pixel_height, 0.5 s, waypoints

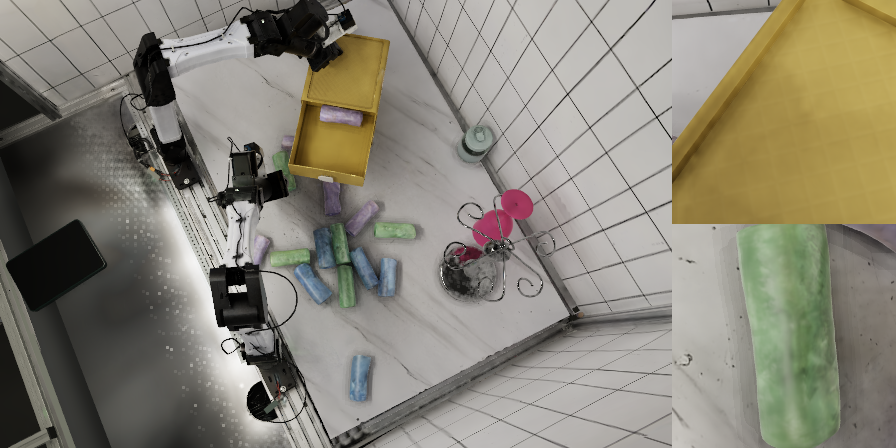R -161 1304 412, 25 87 42, 93 -34 15, 62. L 4 1155 707, 63 73 26, 38 0 -92, 0. Camera 1391, 0 97 23, 100 0 0

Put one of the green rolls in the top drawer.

R273177091504487498501 L336054227499500504500
